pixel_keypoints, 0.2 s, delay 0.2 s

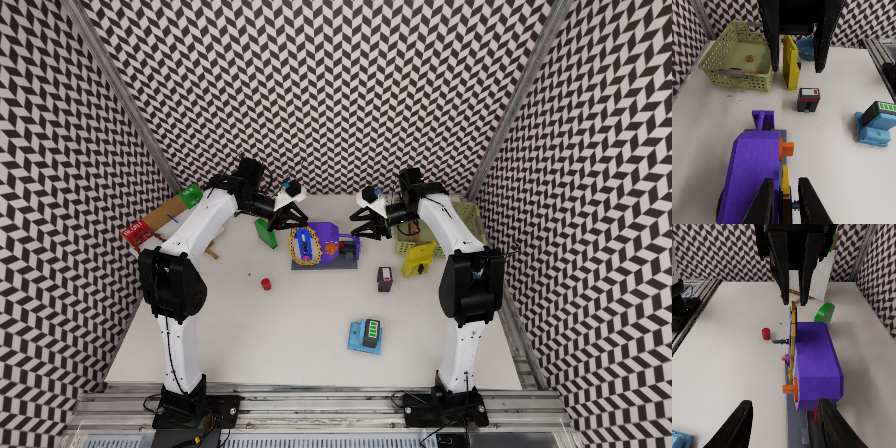R 53 4 821, -91 26 31, -1 -77 63, 48. L -90 -8 828, 86 32 40, 3 75 -66, 16. Camera 878, 0 -63 -78

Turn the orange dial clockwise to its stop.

R562484500520515504519490497 L400475466444503466445488468
